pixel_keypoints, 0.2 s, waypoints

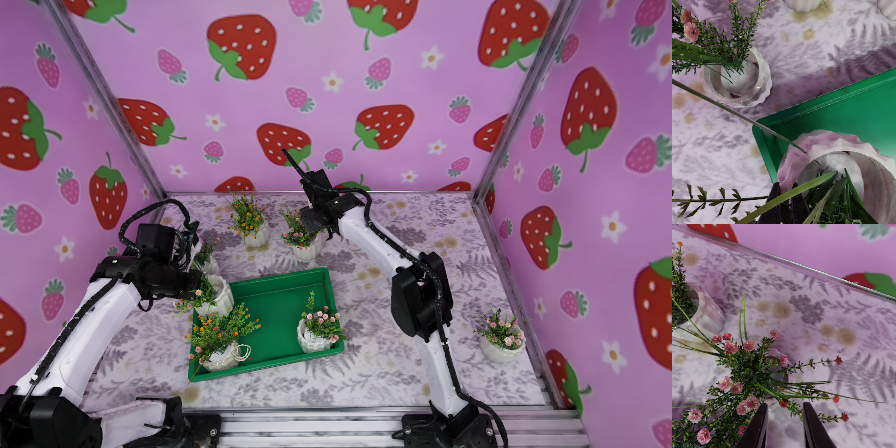R -56 -21 940, -24 1 97, 93 -30 23, 25. L -343 149 809, 7 27 96, 99 12 -10, 9. Camera 887, 0 -64 -77

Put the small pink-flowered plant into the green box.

R487488534469489529488482530 L329584489362587494354586493
